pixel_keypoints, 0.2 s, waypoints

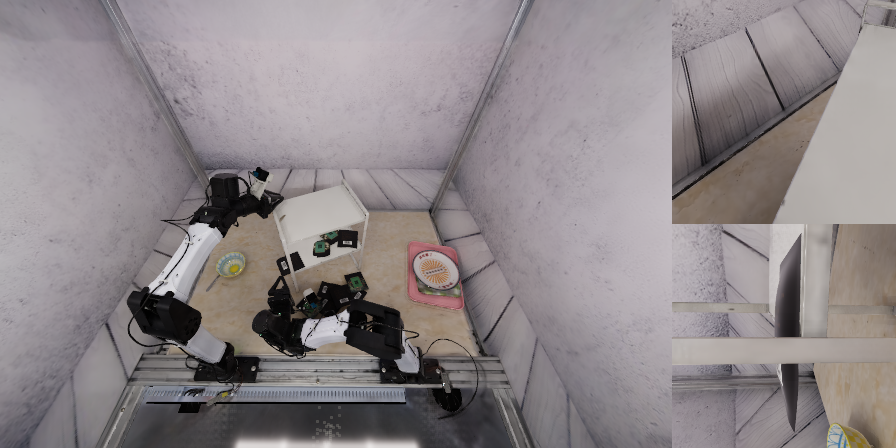R -183 208 777, -13 -67 73, 6 73 68, 50. L -198 -91 775, 64 -28 71, 73 51 -46, 12. Camera 893, 0 -66 -75

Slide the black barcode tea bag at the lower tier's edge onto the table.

R439631534442572518447590530 L413479521446473527442470522
